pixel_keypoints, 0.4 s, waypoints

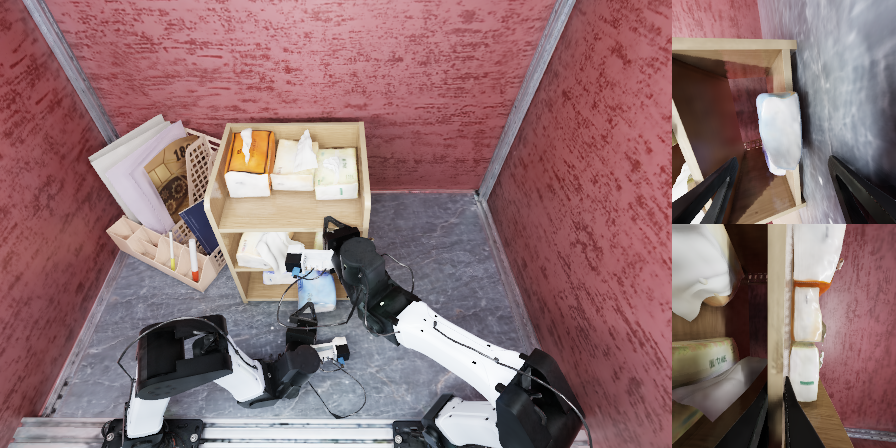R -14 -1 763, -34 -66 67, -4 -70 -71, 14. L -68 239 907, 19 -56 81, -8 81 58, 93. Camera 905, 0 -64 -77

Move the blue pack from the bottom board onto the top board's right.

R514562500494507497493493503 L467679533479644530481597526
